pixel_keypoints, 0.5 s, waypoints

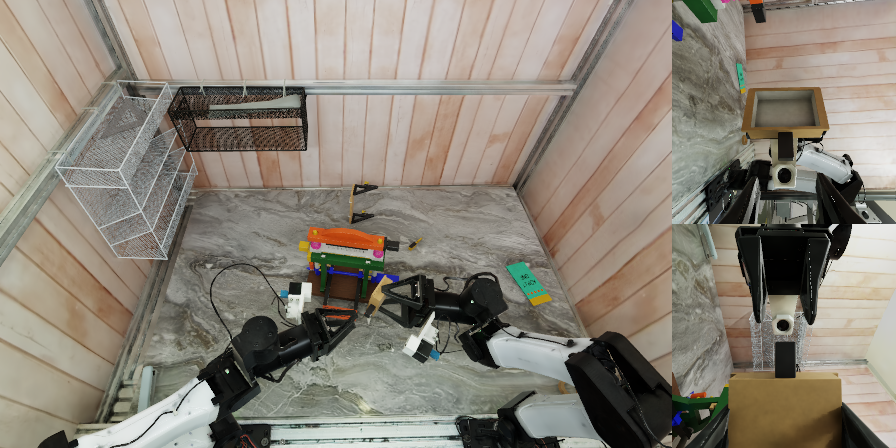R 97 151 727, -99 -14 -2, 10 -60 -80, 71. L 26 187 691, 90 -29 32, 9 -61 -79, 41. Camera 887, 0 -63 -78

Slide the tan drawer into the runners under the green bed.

R605622500544620485550600516 L468673509527623502523643510
